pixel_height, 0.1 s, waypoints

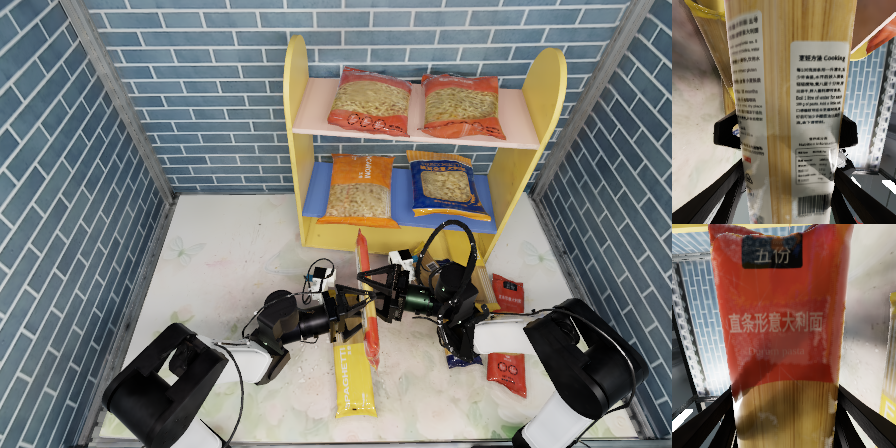R 53 704 413, -97 2 24, 1 100 -4, 80. L 60 703 369, 96 1 28, 1 -100 2, 79. Camera 882, 0 77 64, 100 1 0

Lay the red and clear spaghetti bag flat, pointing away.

R363289178500501500491 L368307179500500500492
